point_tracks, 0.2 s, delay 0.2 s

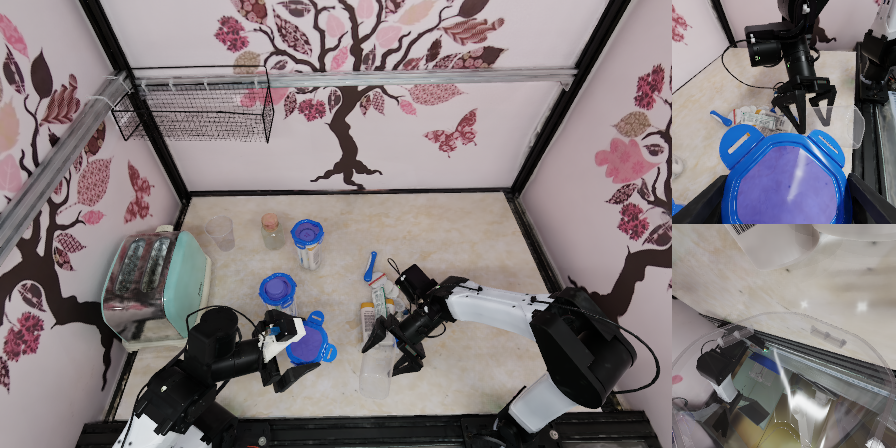R 96 302 772, -68 70 19, 72 69 4, 76. L -58 229 669, 85 -3 52, 35 79 -51, 86. Camera 875, -1 -64 -77
0: (418.6, 324.8, 0.749)
1: (363.6, 345.3, 0.770)
2: (394.6, 374.5, 0.774)
10: (243.9, 357.7, 0.606)
11: (314.4, 370.5, 0.642)
12: (297.8, 317.5, 0.695)

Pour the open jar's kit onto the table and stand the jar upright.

0: (423.0, 328.7, 0.735)
1: (369.2, 352.7, 0.754)
2: (397.4, 379.5, 0.753)
10: (244.0, 357.7, 0.605)
11: (313.6, 367.8, 0.644)
12: (298.6, 319.8, 0.693)
